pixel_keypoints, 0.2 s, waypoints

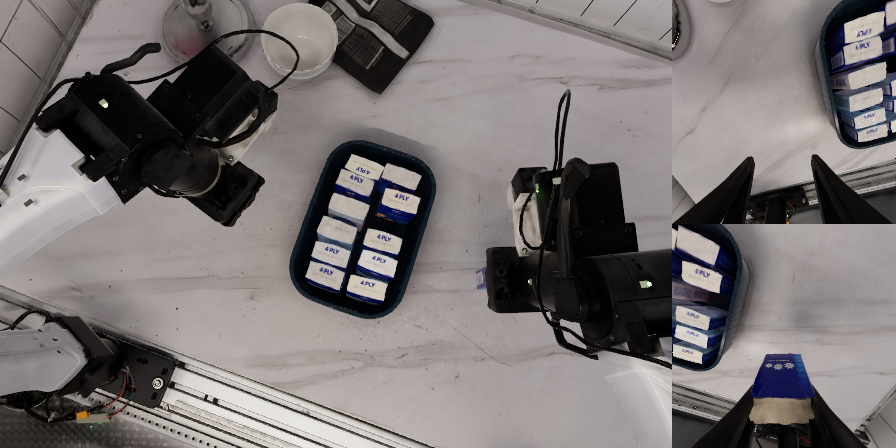R 209 60 594, -1 5 100, 100 -3 1, 42. L -134 -48 618, 10 8 99, 80 59 -13, 59. Camera 751, 0 -22 -98

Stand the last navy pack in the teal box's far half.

R686548482626544488674551484 L354413499418472499367412500
